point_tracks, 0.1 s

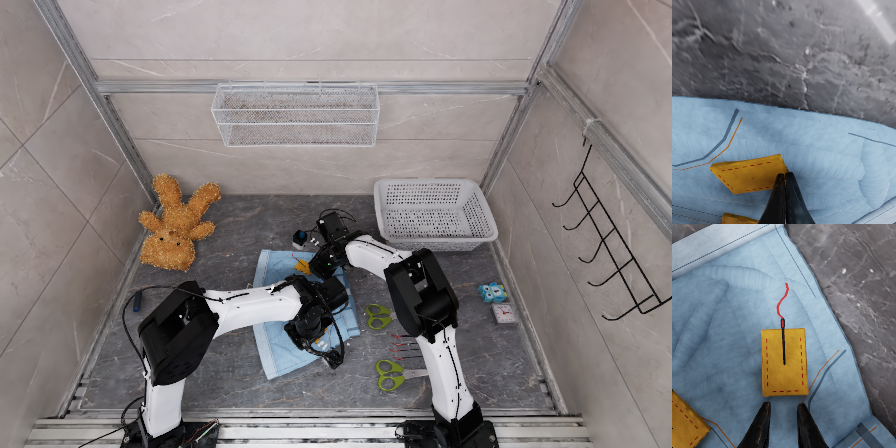R -60 129 999, -46 35 82, 51 -65 56, 21. L -69 288 879, -4 57 82, -78 50 -38, 0. Camera 883, 1 -65 -76
0: (334.2, 257.0, 0.901)
1: (311.7, 273.0, 0.987)
2: (319.3, 262.9, 1.010)
10: (307.8, 319.8, 0.780)
11: (306.1, 337.8, 0.875)
12: (312.3, 333.0, 0.883)

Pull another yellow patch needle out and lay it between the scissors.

0: (331.9, 252.9, 0.898)
1: (307.2, 267.7, 0.983)
2: (315.0, 257.4, 1.007)
10: (308.7, 322.2, 0.795)
11: (306.2, 339.7, 0.890)
12: (312.3, 335.0, 0.898)
